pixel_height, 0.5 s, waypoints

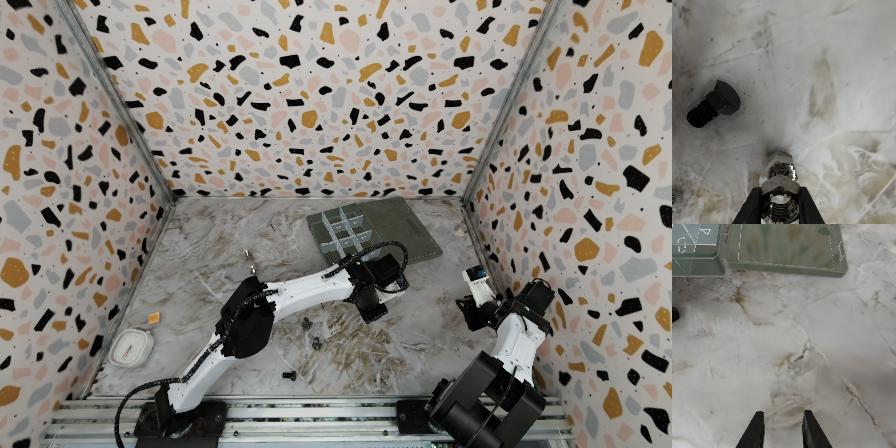R 346 760 382, -25 69 68, 94 0 35, 25. L 110 825 384, 24 96 11, 42 0 -91, 23. Camera 883, 1 76 65, 100 -1 0

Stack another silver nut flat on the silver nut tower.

R463301124500500500499 L371313040499500501477
